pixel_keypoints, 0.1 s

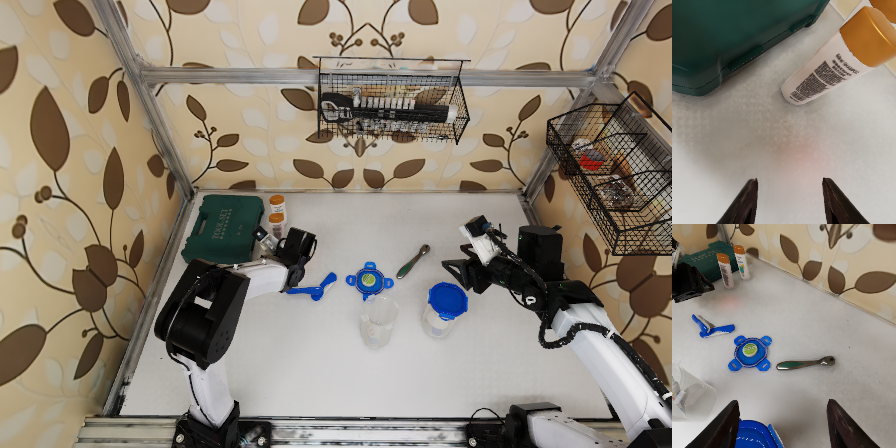R 264 72 793, -54 -18 82, 77 -49 40, 61. L -137 93 988, -21 -6 98, 71 -69 11, 48. Camera 885, 0 -64 -77

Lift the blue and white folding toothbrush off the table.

R670574500609563501630536498 L449562486456554490443581484
